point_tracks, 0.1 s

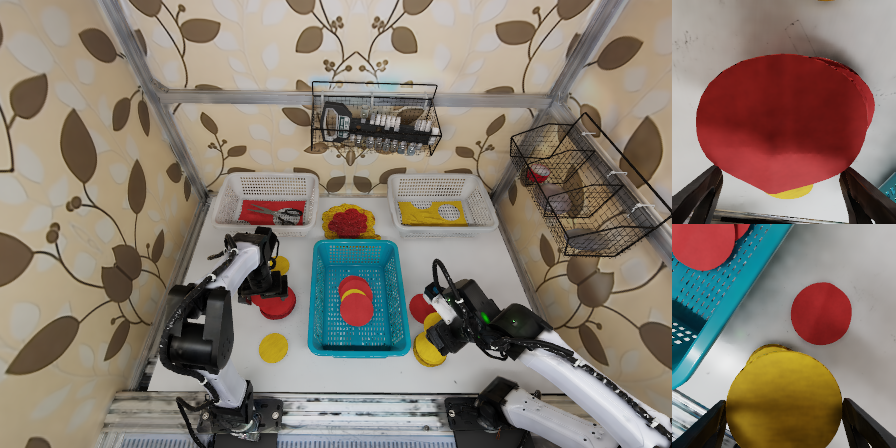R 265 259 770, -18 30 94, 83 -47 31, 81. L -200 216 884, -1 68 73, 99 -10 11, 86. Camera 900, 0 -62 -79
0: (470.3, 328.4, 0.657)
1: (427.3, 339.5, 0.754)
2: (456.4, 316.5, 0.785)
10: (259.3, 276.0, 0.795)
11: (284.9, 296.8, 0.890)
12: (247.6, 301.6, 0.878)

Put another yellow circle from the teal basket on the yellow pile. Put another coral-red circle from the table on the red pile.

0: (469.4, 338.8, 0.676)
1: (427.5, 350.0, 0.769)
2: (453.5, 327.3, 0.804)
10: (264.5, 278.3, 0.788)
11: (289.8, 297.5, 0.884)
12: (253.6, 303.6, 0.872)
